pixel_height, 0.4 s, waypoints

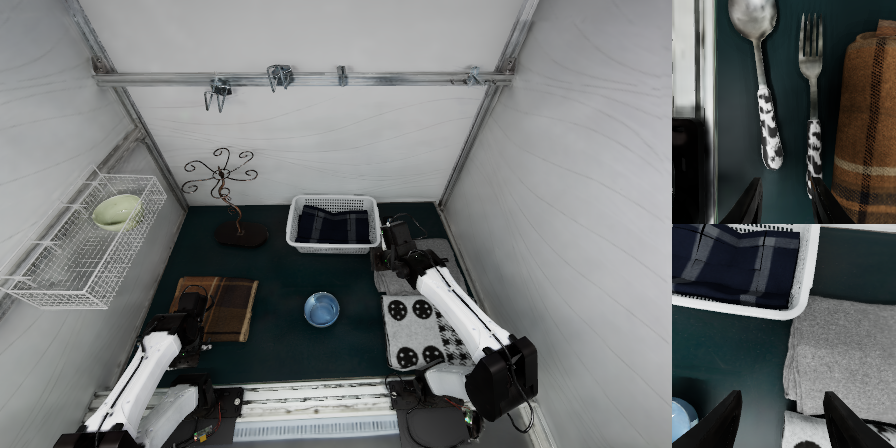R 155 695 479, -9 76 65, 99 0 14, 63. L -412 838 229, -35 94 2, -10 -6 99, 33. Camera 899, 1 76 65, 100 -1 0

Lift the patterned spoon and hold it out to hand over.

R384255204500500500501 L184358066491486505501
